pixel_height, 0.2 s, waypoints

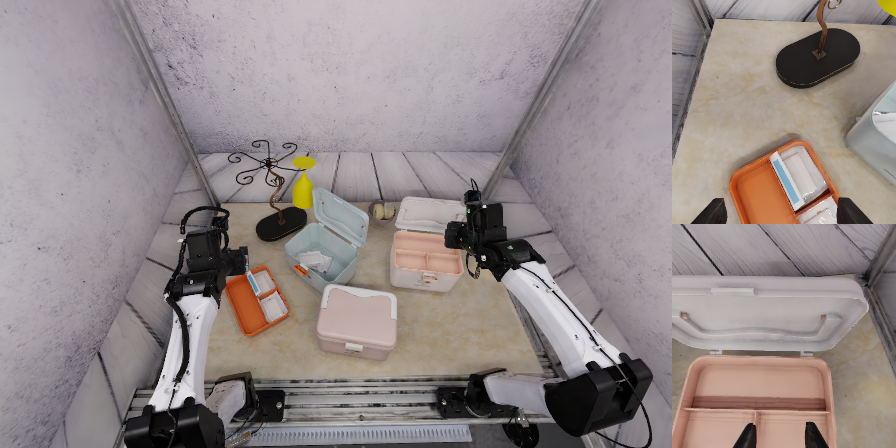R 341 610 503, 8 61 79, 99 0 -10, 29. L -280 655 446, -6 65 75, 100 0 8, 60. Camera 900, 1 76 65, 100 -1 0

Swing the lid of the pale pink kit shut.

R455231281497500500501 L233254245500500500500
